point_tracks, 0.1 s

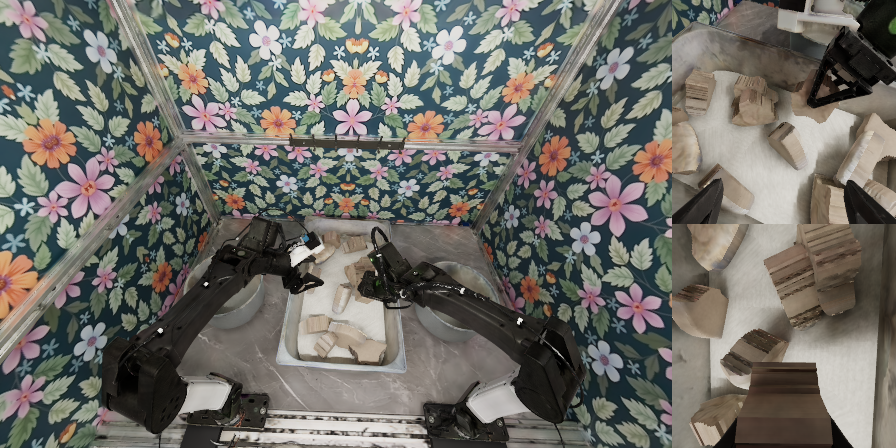R 92 193 782, -35 30 89, 91 31 26, 38. L -59 128 727, 76 26 60, 31 67 -68, 80. Camera 865, 1 -69 -72
0: (388.7, 285.5, 0.676)
1: (358.3, 287.0, 0.774)
2: (375.7, 291.9, 0.789)
10: (275.3, 263.2, 0.655)
11: (319.4, 285.7, 0.693)
12: (310.1, 257.0, 0.760)

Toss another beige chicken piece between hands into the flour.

0: (388.0, 277.3, 0.667)
1: (350.7, 279.7, 0.749)
2: (366.1, 285.2, 0.773)
10: (280.2, 263.2, 0.656)
11: (323.8, 287.5, 0.688)
12: (315.8, 258.9, 0.758)
